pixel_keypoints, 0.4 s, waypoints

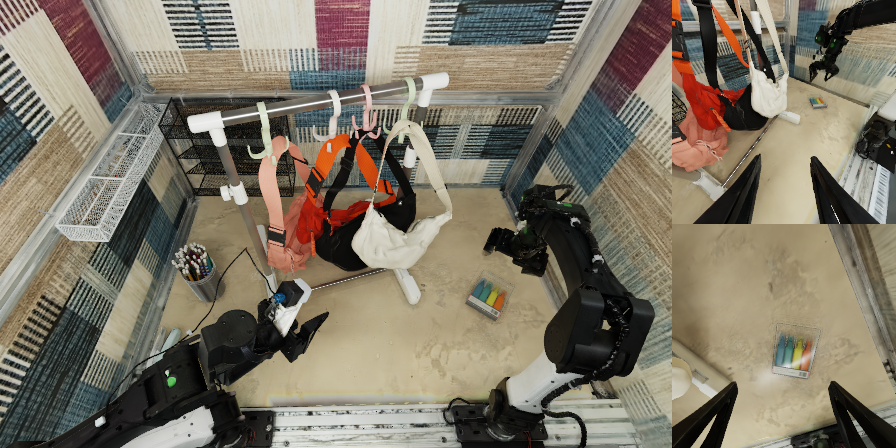R 439 95 851, 4 46 89, 86 43 -26, 92. L -43 157 620, 70 -33 63, 68 58 -45, 51. Camera 881, -1 -62 -78

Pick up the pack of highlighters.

R695524496652548490696580480 L430672473499645457479604461
